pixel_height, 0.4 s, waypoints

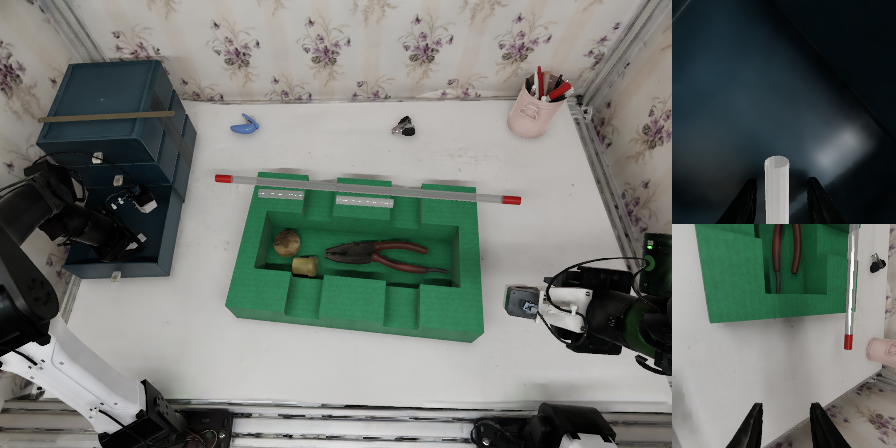R 277 545 172, -19 84 51, 14 -49 86, 32. L -450 727 352, 19 96 18, 73 -2 -69, 32. Camera 748, -4 88 47, 100 4 0

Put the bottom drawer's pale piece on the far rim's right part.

R551295204500500500501 L134243021502500501494
